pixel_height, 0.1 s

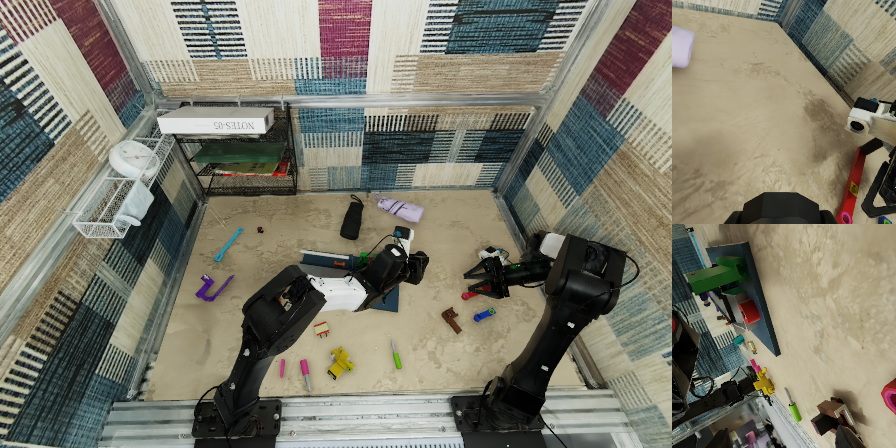R 374 786 426, -89 45 5, 41 86 -31, 54. L 226 739 473, 73 35 59, 68 -49 -55, 36. Camera 863, -1 78 63, 100 1 0

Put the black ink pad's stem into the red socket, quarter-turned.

R469283085494502508501 L429265119512505489494
